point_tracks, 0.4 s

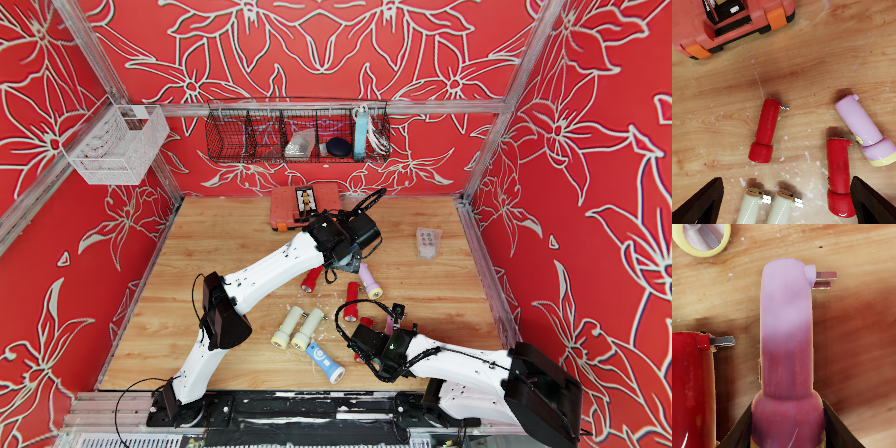R 148 329 829, 16 19 97, 96 19 -20, 45. L -9 89 828, -8 16 98, 97 22 4, 91. Camera 882, -1 -64 -77
0: (390.7, 354.5, 0.713)
1: (378.3, 341.2, 0.836)
2: (402.1, 347.5, 0.823)
10: (336.3, 253.8, 0.710)
11: (352.3, 261.1, 0.830)
12: (312.8, 252.2, 0.825)

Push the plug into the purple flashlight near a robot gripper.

0: (379.4, 344.5, 0.667)
1: (371.8, 327.7, 0.789)
2: (390.1, 332.6, 0.780)
10: (336.3, 253.8, 0.710)
11: (352.4, 261.1, 0.830)
12: (312.8, 252.1, 0.825)
